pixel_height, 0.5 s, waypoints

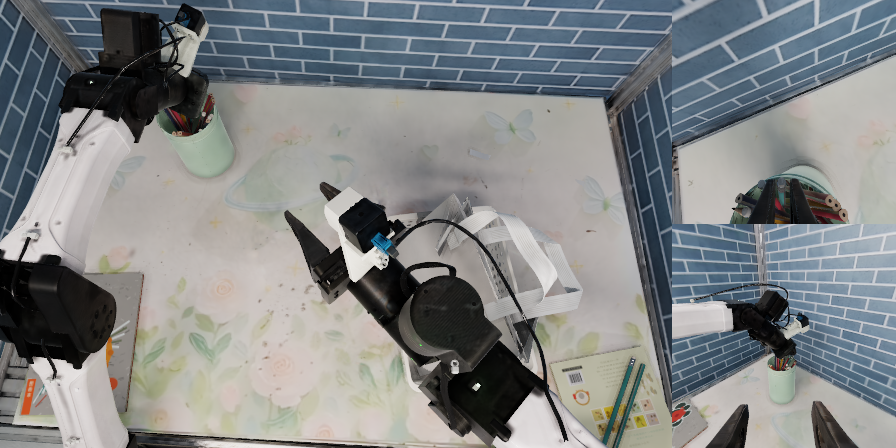R -23 432 177, -66 0 75, 75 0 66, 45. L -238 604 481, 12 71 69, 90 21 -37, 11. Camera 796, 1 94 34, 100 -1 0

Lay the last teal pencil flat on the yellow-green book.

R313209364499501500501 L195082177500500500499
